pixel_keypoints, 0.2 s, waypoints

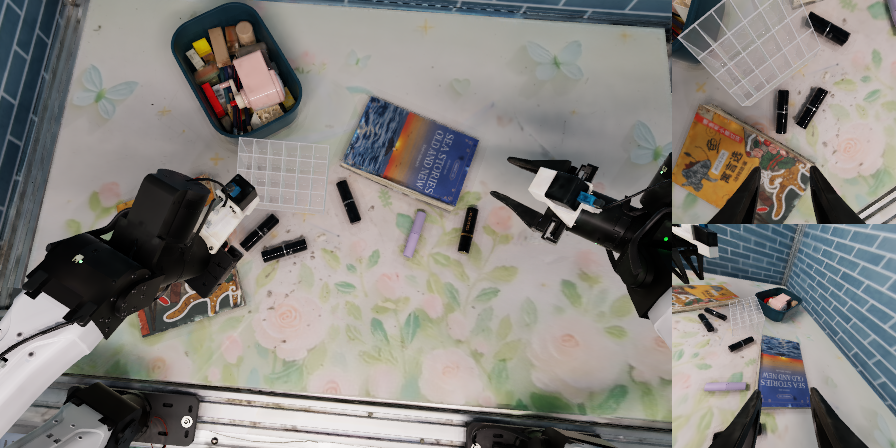R 227 -58 597, -79 -45 43, 44 -89 -12, 42. L -159 31 644, 25 -6 97, 75 64 -15, 42. Camera 750, 0 -23 -97

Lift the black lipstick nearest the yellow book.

R752487503647466500670397499 L351528538409541534382501532
